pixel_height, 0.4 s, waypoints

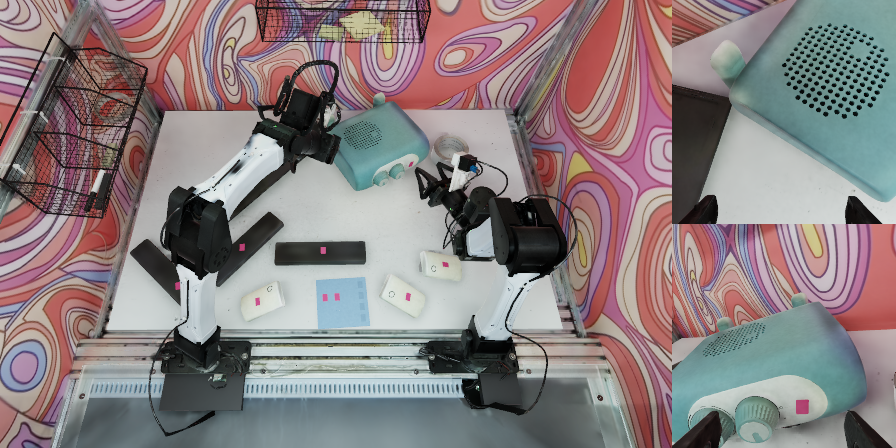R 231 815 579, -47 3 88, 84 31 44, 70. L -39 770 629, 32 76 56, 88 -2 -47, 69. Camera 945, -1 89 46, 100 1 0

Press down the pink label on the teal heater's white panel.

R431180103485501501501 L310133210507493498501
